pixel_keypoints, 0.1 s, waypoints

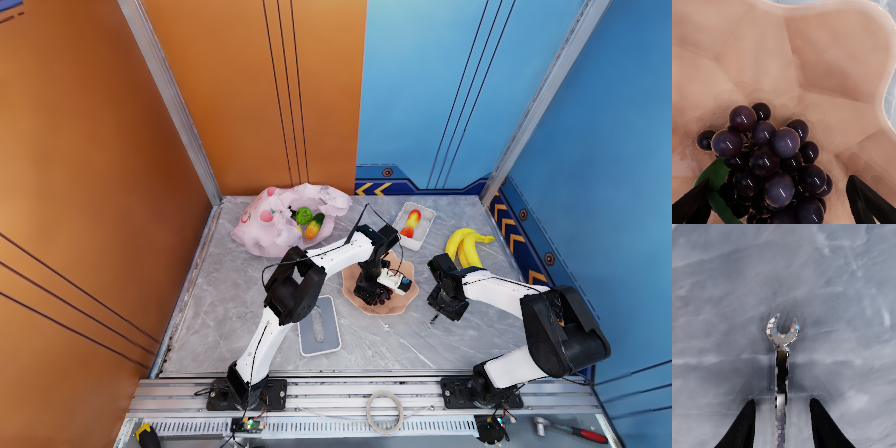R 339 271 901, 14 53 84, 75 50 -44, 40. L 122 206 895, 19 71 67, -43 68 -60, 95. Camera 876, 0 -65 -76

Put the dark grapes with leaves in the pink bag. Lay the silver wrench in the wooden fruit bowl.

R612610504599621499611633509 L533565507532617515541581501
